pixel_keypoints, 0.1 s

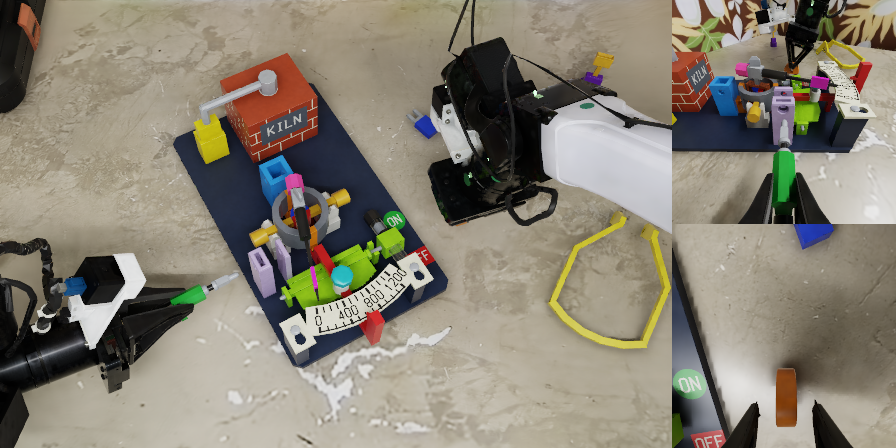R 145 -26 776, -10 23 97, 95 -28 16, 41. L -159 80 669, 84 -29 46, 49 77 -40, 15. Camera 709, 2 -46 -89

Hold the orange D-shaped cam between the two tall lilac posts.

R658420500616471504631463496 L219686500346630504338606495
